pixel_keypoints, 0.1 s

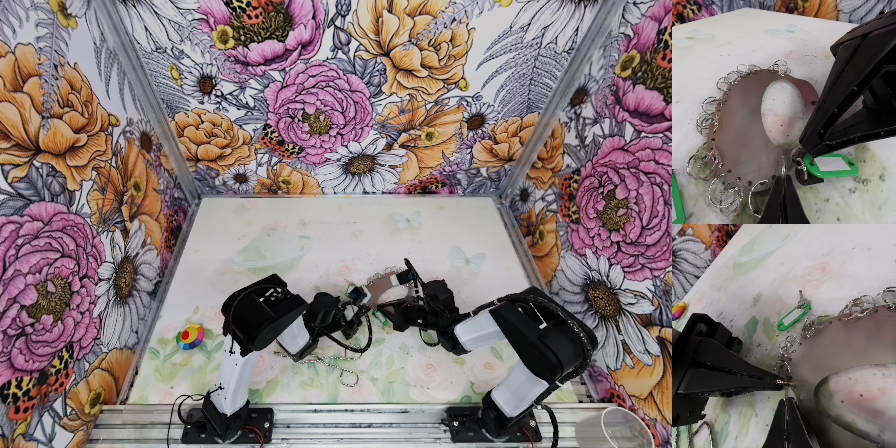R 128 234 914, -77 -1 63, 63 -11 77, 1. L 84 243 932, 81 -11 58, 50 65 -57, 2. Camera 886, 0 -65 -76

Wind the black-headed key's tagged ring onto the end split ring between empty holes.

R585636501544625505546623498 L495646500531630503528625497
